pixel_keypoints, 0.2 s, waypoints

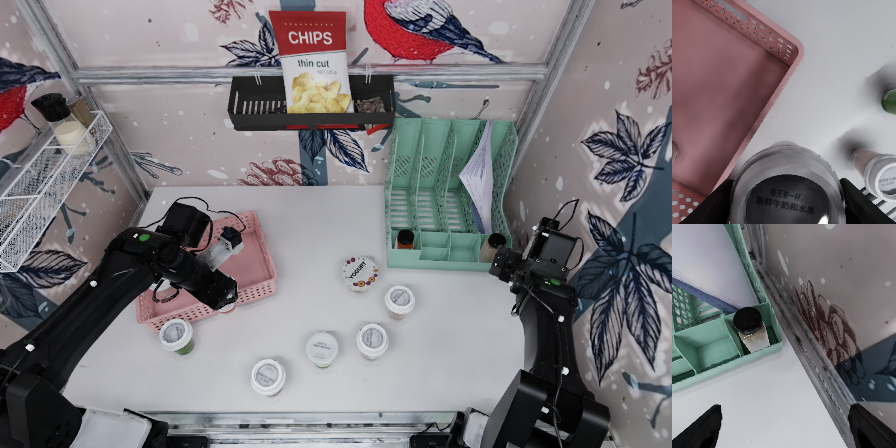R 414 93 819, 34 -8 94, 89 34 -29, 84. L -246 138 791, 22 42 88, 80 43 -41, 71. Camera 875, -1 -64 -76

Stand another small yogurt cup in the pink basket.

R695580500661549501714577499 L326565495374586523337577489
